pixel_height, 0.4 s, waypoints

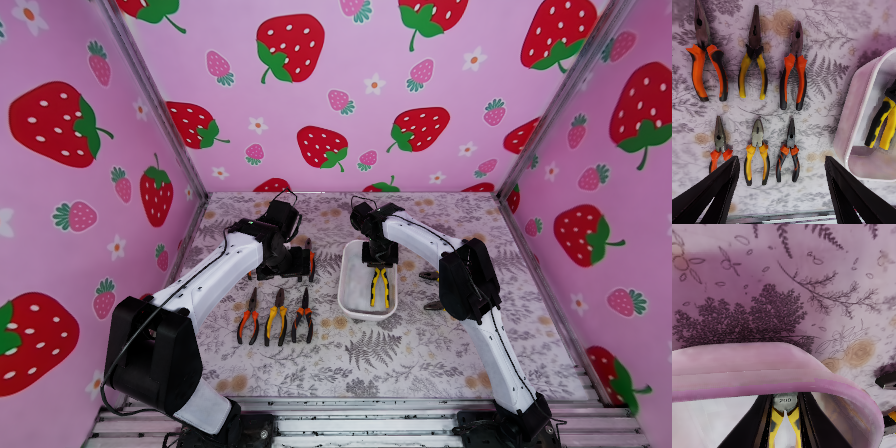R 134 771 471, 14 98 11, 99 -12 -12, 28. L -127 661 385, 9 97 24, 99 -10 5, 87. Camera 797, 0 77 64, 100 1 0

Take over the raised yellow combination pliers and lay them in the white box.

R387246153529486517472 L306270138461468458502
